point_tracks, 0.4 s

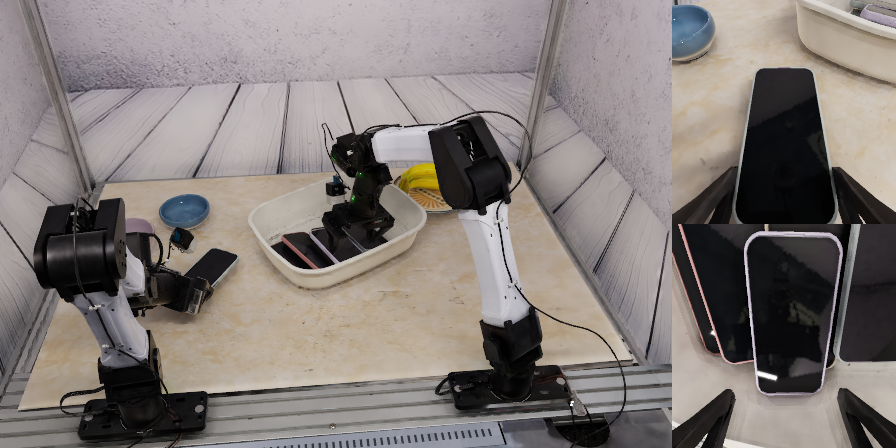R 35 40 1252, -19 78 60, 84 -19 51, 86. L -291 125 1201, 34 5 94, 91 24 -34, 75. Camera 865, -1 -80 -60
0: (365.0, 196.7, 1.180)
1: (331.3, 248.2, 1.225)
2: (373.0, 237.7, 1.279)
10: (154.2, 289.2, 1.088)
11: (211.1, 292.9, 1.184)
12: (172.3, 279.9, 1.217)

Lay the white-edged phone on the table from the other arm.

0: (365.1, 194.4, 1.179)
1: (330.3, 245.4, 1.223)
2: (372.1, 235.0, 1.279)
10: (154.3, 289.3, 1.088)
11: (203.2, 290.0, 1.190)
12: (181.0, 282.5, 1.209)
